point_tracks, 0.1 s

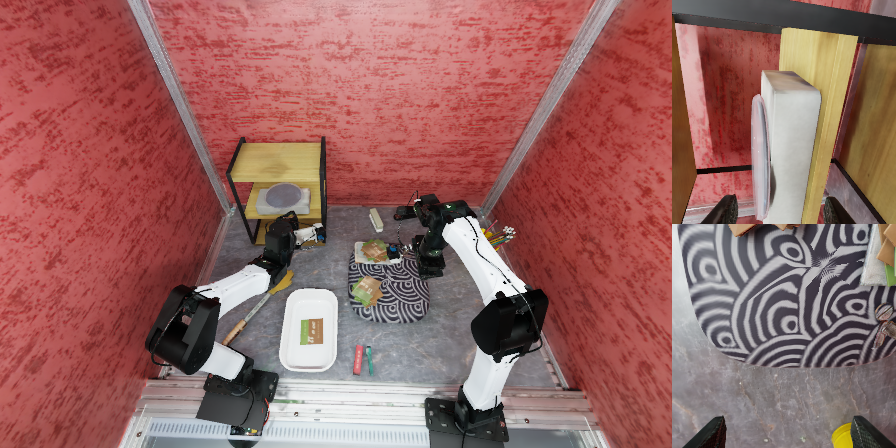R 253 125 801, -1 60 80, 0 -80 60, 66. L -140 -13 881, 5 -60 80, 7 80 59, 45. Camera 883, -1 -65 -76
0: (433.4, 244.1, 0.706)
1: (424.3, 279.6, 0.775)
2: (418.8, 253.7, 0.827)
10: (285.5, 244.2, 0.785)
11: (294.5, 228.0, 0.900)
12: (291.2, 211.8, 0.862)

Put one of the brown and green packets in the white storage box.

0: (433.4, 244.1, 0.706)
1: (424.3, 279.7, 0.775)
2: (418.7, 253.5, 0.827)
10: (297.2, 243.0, 0.770)
11: (305.8, 233.9, 0.892)
12: (300.3, 216.0, 0.865)
